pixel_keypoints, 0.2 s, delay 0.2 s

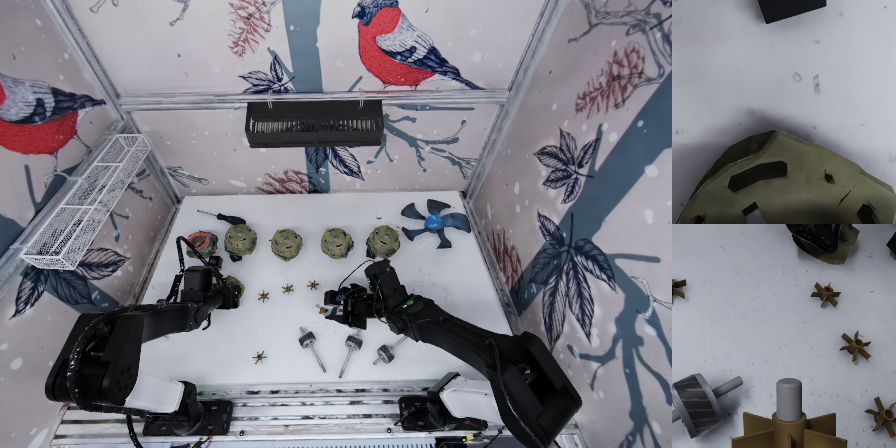R -13 217 793, -82 20 54, 6 -90 43, 44. L -339 204 946, 2 -1 100, 100 2 -2, 81. Camera 880, -1 -64 -77

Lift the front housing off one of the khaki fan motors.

R536622500495632512495620489 L373614498404599499376597498
